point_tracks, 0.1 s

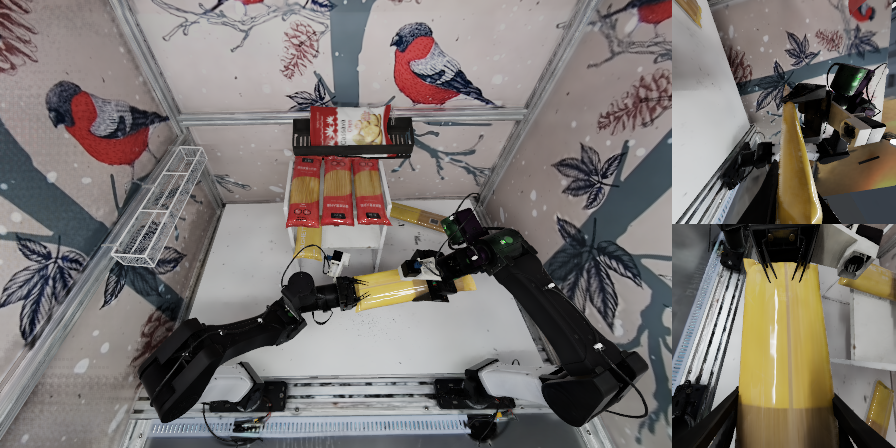R 195 149 693, -58 47 67, -14 -86 48, 79. L 93 163 694, 99 -16 6, -2 -46 -89, 17. Camera 900, -1 -64 -77
0: (454.7, 265.8, 0.613)
1: (418.9, 302.9, 0.670)
2: (408.2, 264.8, 0.717)
10: (325.8, 297.1, 0.686)
11: (373.8, 287.0, 0.677)
12: (372.3, 290.8, 0.710)

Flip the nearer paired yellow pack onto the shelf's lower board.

0: (459.3, 266.8, 0.588)
1: (415.4, 286.0, 0.671)
2: (410.8, 261.8, 0.684)
10: (324.6, 292.9, 0.668)
11: (373.6, 284.1, 0.667)
12: (372.3, 284.6, 0.686)
